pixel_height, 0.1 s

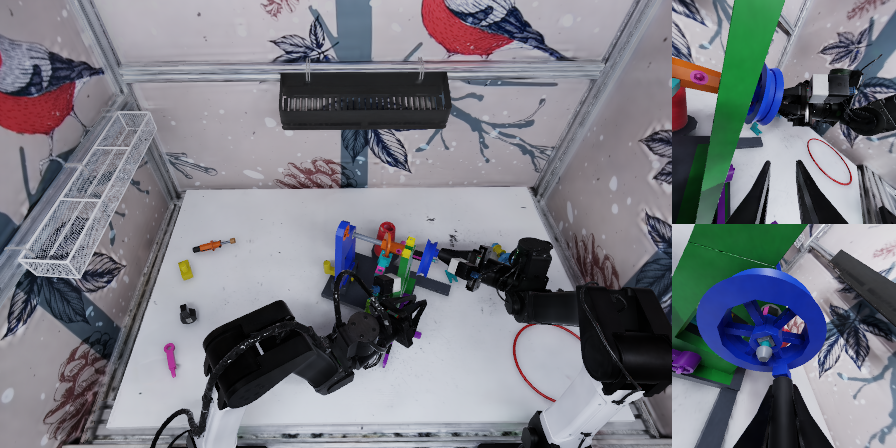R 252 731 526, -80 19 57, 28 -73 62, 17. L 169 735 406, 76 6 64, 60 -44 -67, 26. Camera 876, 0 76 65, 100 0 0

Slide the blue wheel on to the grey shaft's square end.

R441266127498498500495 L417303141500500500499
